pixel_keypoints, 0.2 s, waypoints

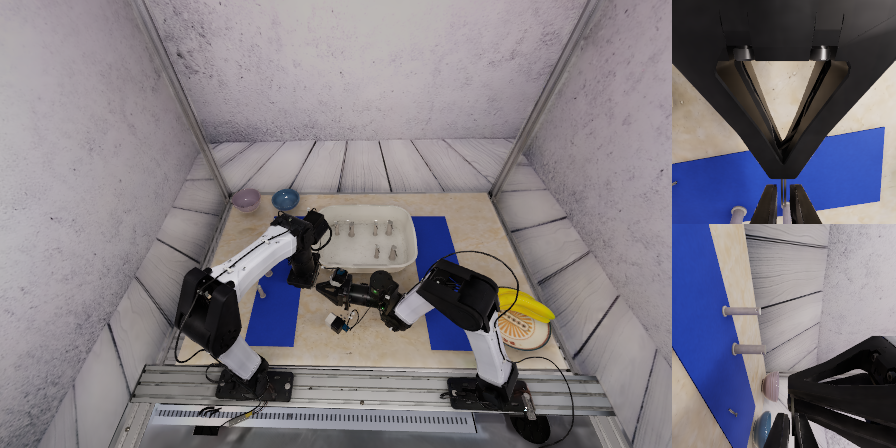R -44 185 819, -97 -13 18, -5 -66 -75, 2. L -78 173 818, 8 66 74, -22 74 -63, 7. Camera 862, -4 -65 -76

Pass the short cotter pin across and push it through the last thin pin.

R526605499485597496485593504 L464551490470594488474578495
